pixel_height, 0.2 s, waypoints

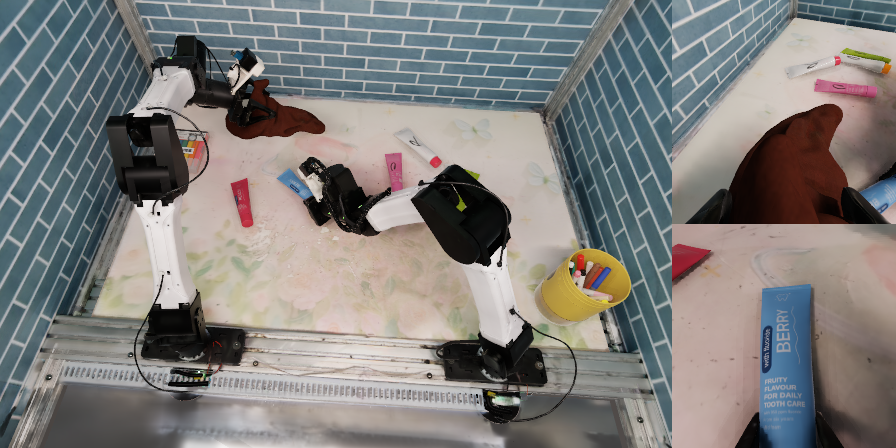R -46 817 558, -52 62 58, 74 -1 68, 31. L -150 649 713, 87 43 24, 28 -3 -96, 66. Camera 830, 2 86 51, 100 -2 0

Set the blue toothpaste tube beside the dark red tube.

R313202005498498500479 L267104182500500500466
